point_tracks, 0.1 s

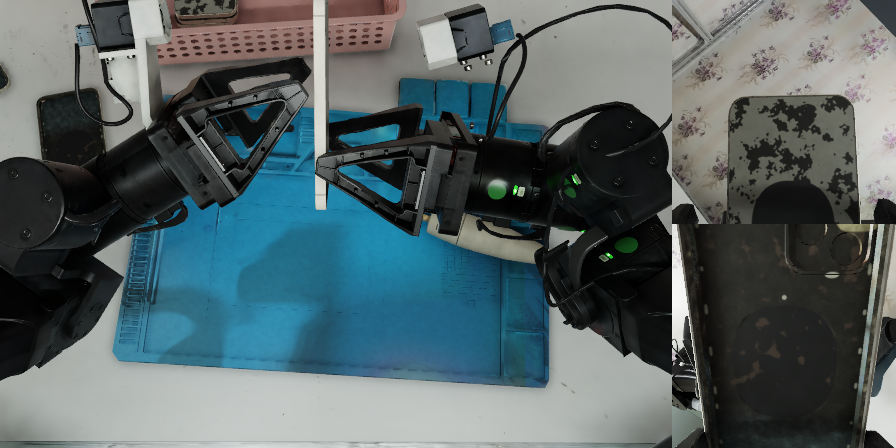R 0 -51 594, -99 -15 -5, 1 -34 94, 70. L -32 -96 580, 85 -50 -17, 3 36 -93, 86. Camera 859, 0 -32 -95
0: (500.7, 178.8, 0.600)
1: (335.4, 170.2, 0.552)
2: (336.2, 136.5, 0.636)
10: (148.6, 174.0, 0.600)
11: (287.5, 103.7, 0.531)
12: (290.9, 71.5, 0.629)

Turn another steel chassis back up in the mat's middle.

0: (500.7, 178.9, 0.600)
1: (335.6, 161.8, 0.571)
2: (336.1, 143.4, 0.617)
10: (158.9, 176.1, 0.600)
11: (300.4, 109.0, 0.530)
12: (302.8, 76.3, 0.630)
